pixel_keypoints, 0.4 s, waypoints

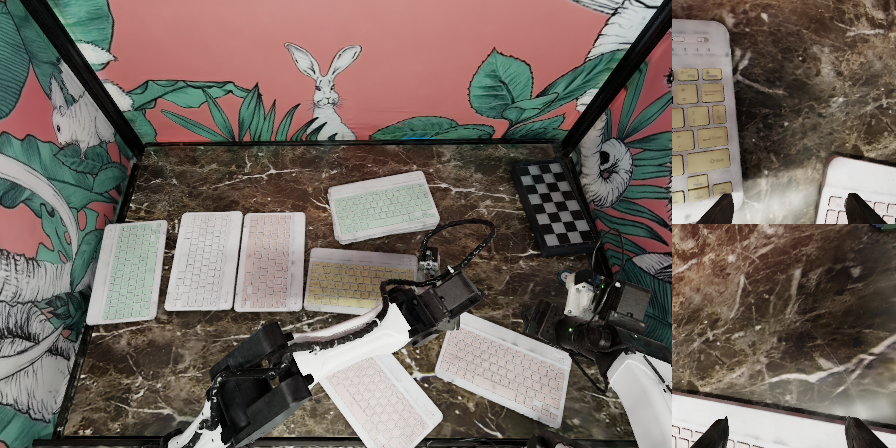R 403 192 794, -8 4 100, 89 44 5, 66. L 196 162 820, 33 5 94, 94 2 -33, 66. Camera 865, -2 -48 -88

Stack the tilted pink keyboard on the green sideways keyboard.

R761722479697683482732713480 L604658498627647501588637497
